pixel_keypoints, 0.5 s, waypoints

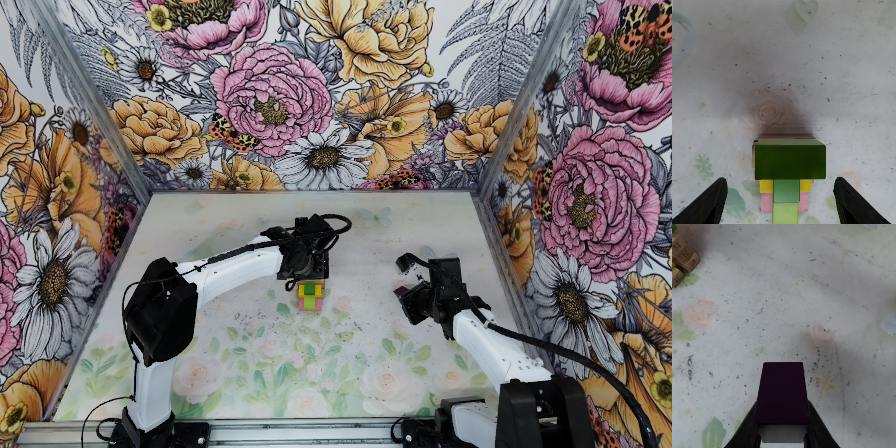R 175 182 882, -29 9 95, 86 -41 30, 29. L -79 114 926, 2 24 97, 100 -3 -2, 78. Camera 884, 0 -65 -76

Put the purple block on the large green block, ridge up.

R568582514537594503542586497 L441557468471565472429567472
